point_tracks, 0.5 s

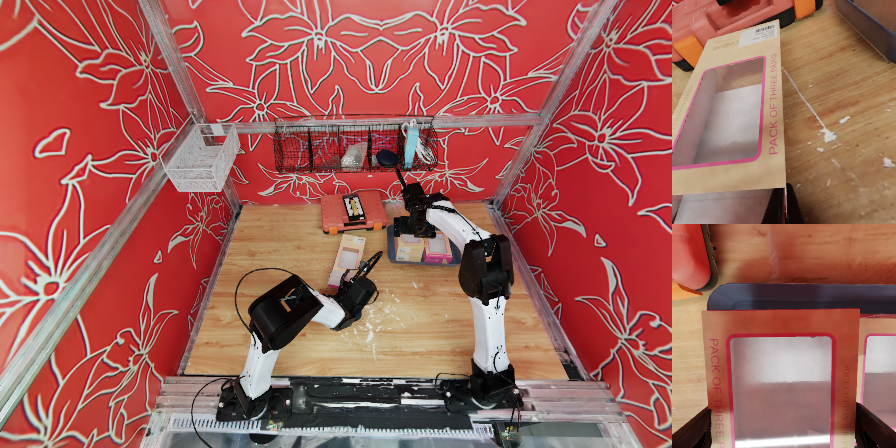R 271 37 986, 7 38 92, 100 4 -9, 93. L 67 199 959, 12 -30 95, 94 33 -1, 1. Camera 868, -4 -67 -74
0: (417.7, 221.5, 0.875)
1: (394.9, 233.5, 0.991)
2: (426.6, 235.0, 0.981)
10: (353.0, 299.4, 0.846)
11: (357.7, 281.2, 0.959)
12: (352.1, 279.2, 0.960)

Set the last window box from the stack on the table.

0: (440.1, 215.5, 0.823)
1: (412.3, 227.4, 0.937)
2: (442.9, 230.5, 0.933)
10: (352.8, 299.4, 0.839)
11: (356.8, 279.5, 0.951)
12: (351.4, 277.7, 0.951)
